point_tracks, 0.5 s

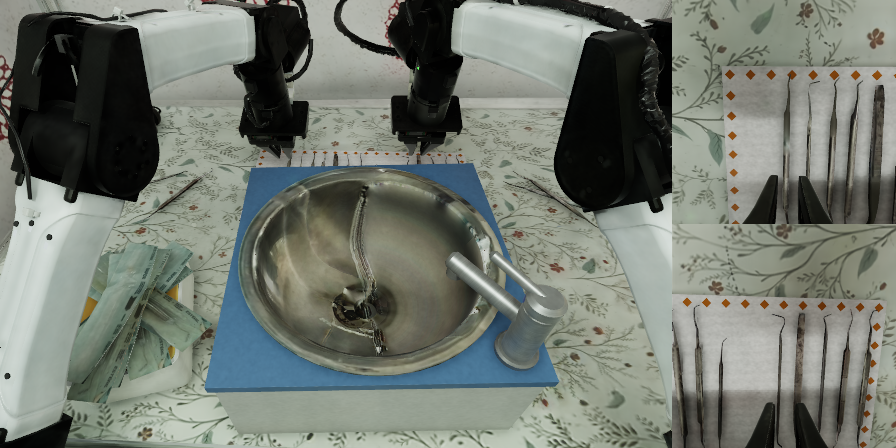R 137 -129 693, 3 44 90, 100 1 -4, 15. L -91 -126 711, 4 45 89, 100 4 -7, 14. Camera 486, -2 -70 -72
0: (430.1, 96.6, 0.585)
1: (407.0, 147.6, 0.694)
2: (427.8, 147.7, 0.692)
10: (270.2, 101.4, 0.603)
11: (292.9, 151.3, 0.709)
12: (273.6, 150.8, 0.712)

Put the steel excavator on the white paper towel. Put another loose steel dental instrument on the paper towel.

0: (494.7, 88.8, 0.565)
1: (458.3, 147.0, 0.668)
2: (479.1, 144.2, 0.672)
10: (227.6, 86.7, 0.575)
11: (264.2, 144.2, 0.677)
12: (234.0, 140.8, 0.684)
